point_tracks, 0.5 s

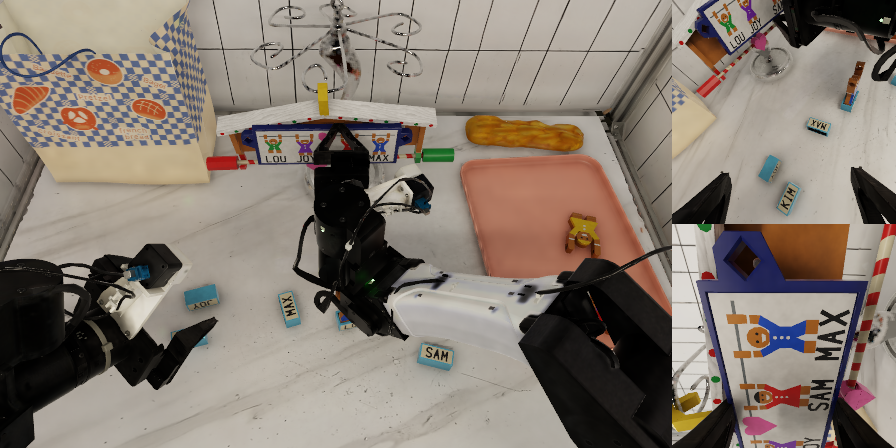R 5 -100 666, -2 -81 58, -1 58 81, 69. L -178 84 555, 48 -27 83, 70 69 -18, 86. Camera 714, 1 -56 -83
0: (342.0, 222.5, 0.597)
1: (340.0, 126.2, 0.630)
2: (339.2, 172.6, 0.703)
10: (81.6, 348.8, 0.455)
11: (209.4, 332.7, 0.545)
12: (149.2, 264.7, 0.565)

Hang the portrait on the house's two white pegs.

0: (338.4, 220.2, 0.607)
1: (336.0, 137.2, 0.658)
2: (336.3, 162.9, 0.698)
10: (81.6, 348.6, 0.455)
11: (209.4, 332.4, 0.545)
12: (149.4, 264.6, 0.565)
